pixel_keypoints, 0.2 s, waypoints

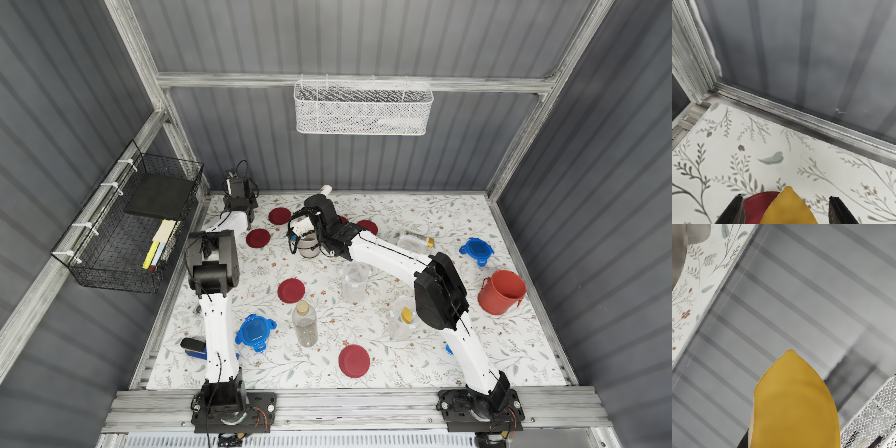R -57 -64 930, -20 -51 84, -56 -64 -52, 25. L -349 -97 1103, -36 -32 88, 91 -33 25, 46. Camera 893, 1 -63 -78

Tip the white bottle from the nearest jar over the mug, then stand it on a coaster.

R486502509485478506478467514 L408481501415464503394473499
